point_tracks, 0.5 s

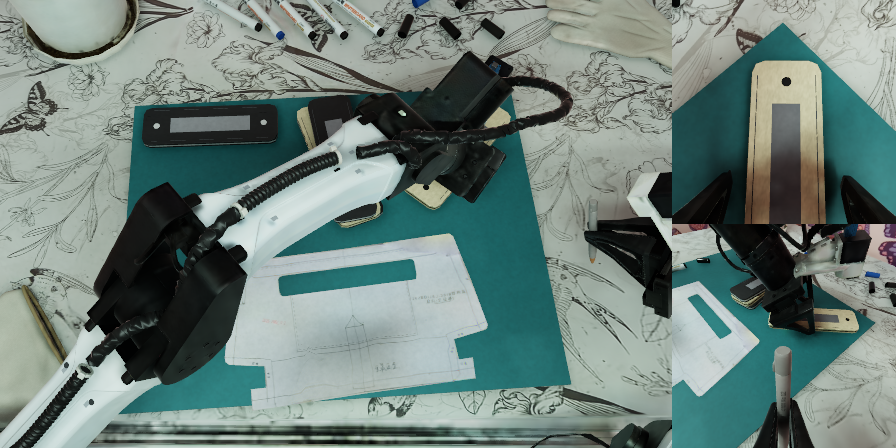R 276 11 652, -72 -29 63, 58 -75 31, 8. L 150 -92 787, 36 -9 93, 78 58 -25, 77. Camera 712, 0 -39 -92
0: (728.2, 274.1, 0.577)
1: (594.2, 244.7, 0.648)
2: (606.1, 224.8, 0.657)
10: (434.4, 148.9, 0.675)
11: (487.2, 172.7, 0.775)
12: (423.7, 130.1, 0.799)

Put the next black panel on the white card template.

0: (728.3, 273.9, 0.577)
1: (596.0, 241.8, 0.649)
2: (604.6, 227.3, 0.656)
10: (407.6, 124.0, 0.592)
11: (463.9, 117.0, 0.695)
12: (377.8, 103.2, 0.712)
